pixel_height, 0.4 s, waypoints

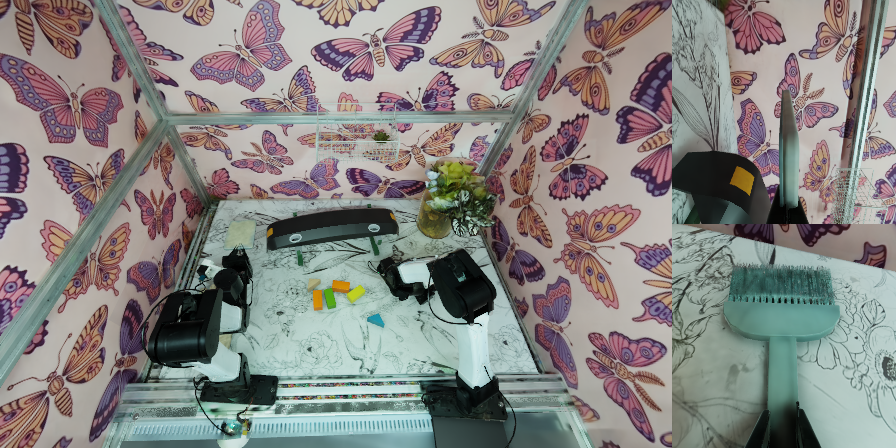R 350 880 443, 83 49 28, 34 -5 -94, 19. L -302 732 500, -17 3 98, 0 -100 3, 3. Camera 898, 1 77 63, 100 -1 0

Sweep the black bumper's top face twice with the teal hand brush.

R437280052504500499481 L239247165500500500497
